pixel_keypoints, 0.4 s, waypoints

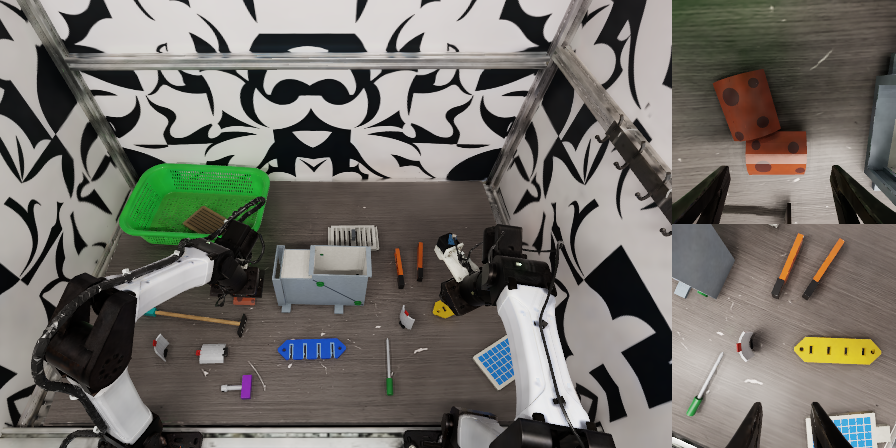R 240 146 789, -19 26 95, 90 -33 27, 32. L -228 160 935, 1 39 92, 100 3 -2, 72. Camera 884, 1 -62 -79

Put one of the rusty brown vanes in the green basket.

R646595500605610501623598499 L397584521429604518389603518
